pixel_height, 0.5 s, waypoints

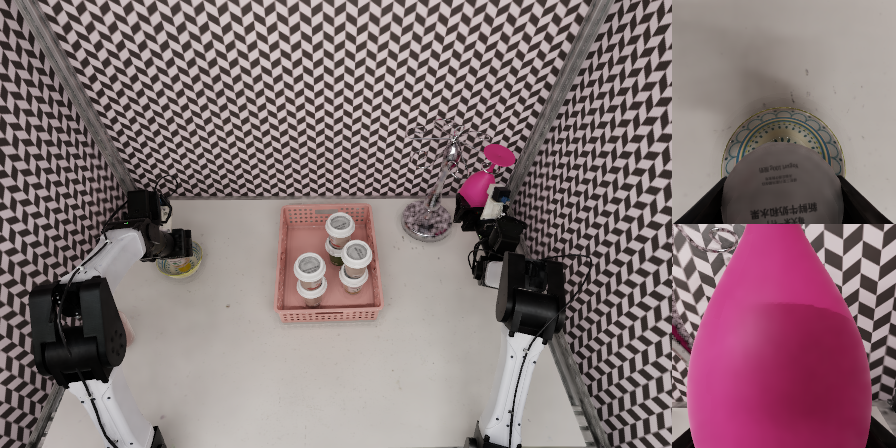R 372 741 720, -12 -6 99, 98 12 13, 82. L -403 785 580, -8 86 51, 99 0 14, 68. Camera 884, 1 76 65, 100 -1 0

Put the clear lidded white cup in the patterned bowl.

R472197143499498497496 L178255066498500499497
